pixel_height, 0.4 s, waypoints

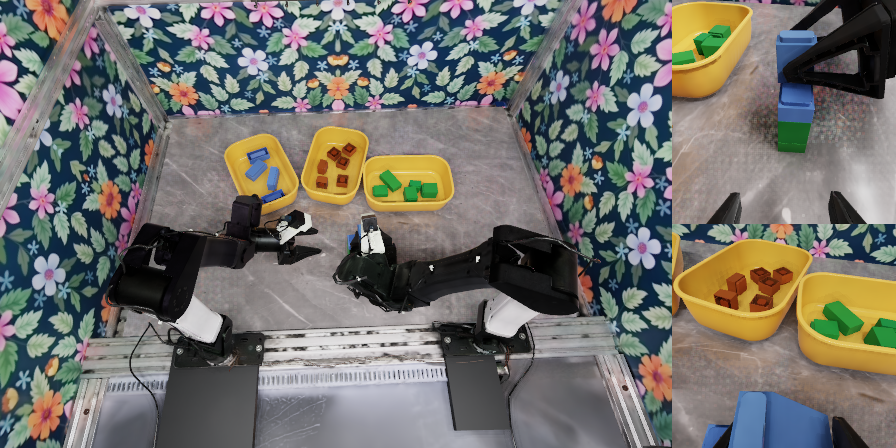R 69 795 401, -9 37 93, 99 -7 12, 49. L -64 814 392, 92 37 15, 16 -1 -99, 50. Camera 896, -1 88 48, 100 1 0

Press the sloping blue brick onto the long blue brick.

R366231110503503508456 L316242088502505495501
